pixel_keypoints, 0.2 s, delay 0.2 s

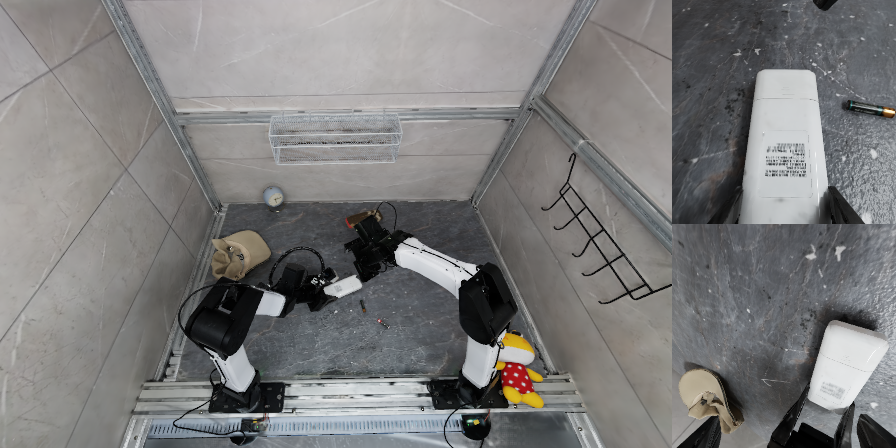R 58 131 902, -40 34 85, 43 89 -15, 85. L -20 234 938, 73 12 67, 42 69 -58, 53. Camera 907, -1 -63 -78

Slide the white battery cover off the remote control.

R528552531512555543529598500 L466604499498612503491590495
